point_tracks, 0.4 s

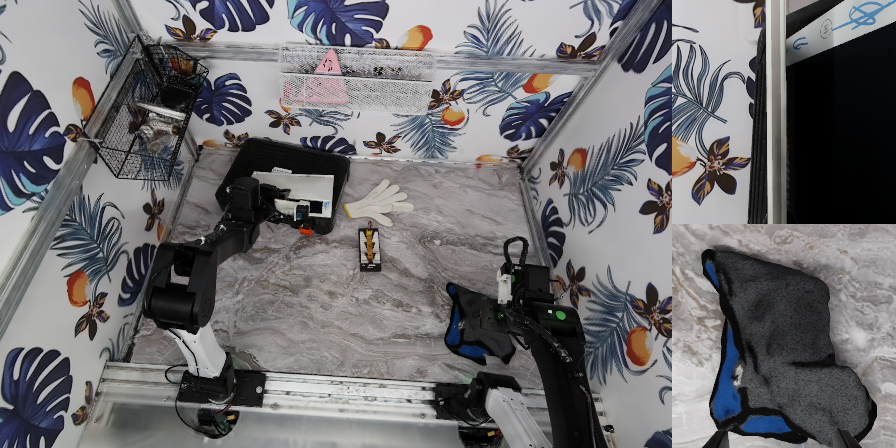R 367 214 819, 7 22 97, 98 15 -10, 51. L -140 -88 994, 44 -44 78, -4 86 51, 5. Camera 944, 1 -52 -85
0: (515.9, 318.0, 0.703)
1: (478.2, 313.3, 0.823)
2: (509.6, 318.9, 0.816)
10: (260.5, 210.3, 0.900)
11: (286.6, 196.6, 1.000)
12: (286.3, 188.7, 0.987)

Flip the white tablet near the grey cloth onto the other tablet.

0: (518.6, 318.5, 0.701)
1: (479.5, 314.7, 0.821)
2: (511.5, 320.5, 0.814)
10: (262.1, 210.0, 0.905)
11: (286.7, 194.1, 1.004)
12: (286.4, 187.8, 0.993)
